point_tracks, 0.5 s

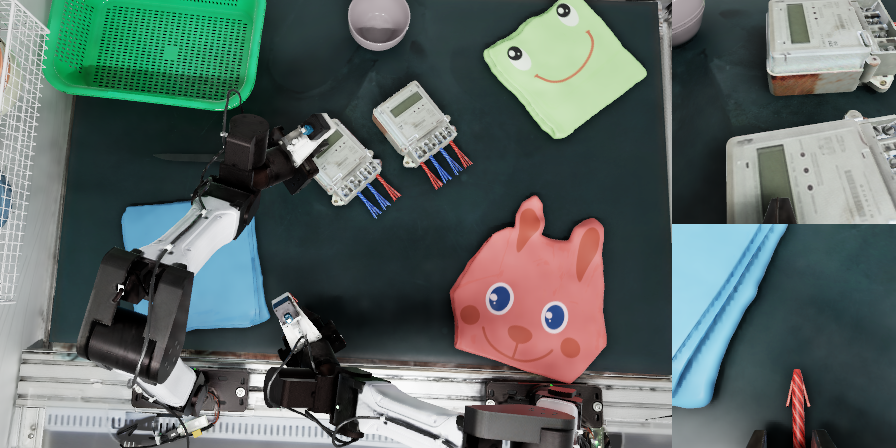R -67 166 910, -35 -50 79, 86 -50 6, 26. L -27 -136 903, 69 -38 62, 54 84 -9, 0. Camera 940, 0 -13 -99
0: (320.2, 365.5, 0.815)
1: (287.2, 323.6, 0.908)
2: (309.6, 310.3, 0.911)
10: (268.7, 168.2, 0.828)
11: (324.0, 151.9, 0.902)
12: (317.9, 142.6, 0.904)

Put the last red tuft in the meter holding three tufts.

0: (322.6, 363.7, 0.822)
1: (289.4, 322.7, 0.916)
2: (311.5, 309.3, 0.919)
10: (268.6, 170.9, 0.834)
11: (323.0, 155.8, 0.910)
12: (316.9, 146.7, 0.912)
